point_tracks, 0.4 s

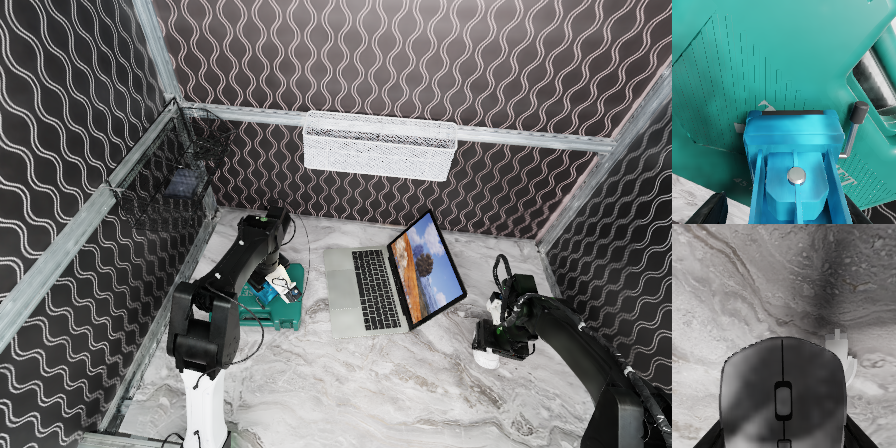R 372 305 823, -10 58 81, 97 23 -4, 58. L -191 151 900, -20 56 81, -65 54 -53, 61. Camera 876, 3 -67 -74
0: (513.0, 332.4, 0.727)
1: (471.5, 344.2, 0.825)
2: (502.9, 351.9, 0.822)
10: (266.3, 258.8, 0.804)
11: (253.2, 289.7, 0.879)
12: (276.2, 270.6, 0.922)

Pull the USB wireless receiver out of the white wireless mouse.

0: (505.3, 348.5, 0.684)
1: (454.9, 338.8, 0.790)
2: (479.7, 352.0, 0.799)
10: (264.5, 253.0, 0.771)
11: (251.4, 285.4, 0.847)
12: (275.3, 265.6, 0.890)
